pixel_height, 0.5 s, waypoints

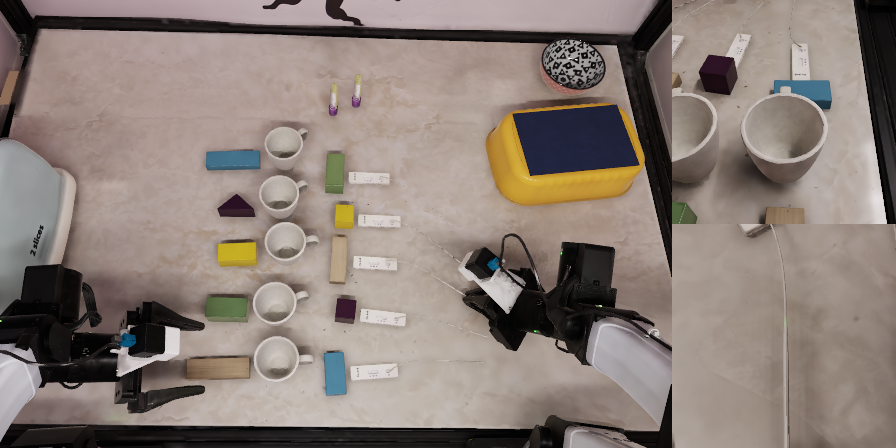R 232 829 240, -57 73 37, 57 2 82, 1. L -159 742 134, 90 42 8, 8 1 -100, 71. Camera 852, 3 92 40, 100 -3 0

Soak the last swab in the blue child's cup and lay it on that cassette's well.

R472300016501499500499 L193358110500500500499
